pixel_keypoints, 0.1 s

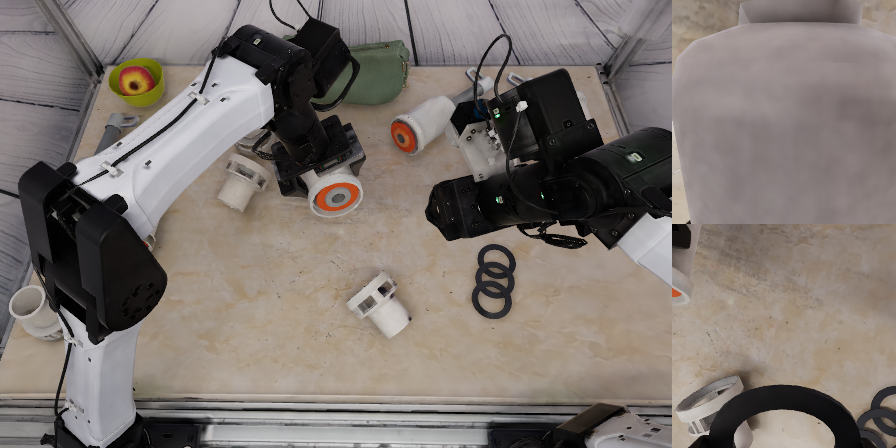R 157 -21 561, -28 7 96, 93 -23 29, 63. L -10 -67 650, 29 42 86, 91 -41 -11, 71. Camera 695, -1 -47 -88

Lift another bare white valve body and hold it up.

R718474579641523569680500556 L503406562523466571478476544
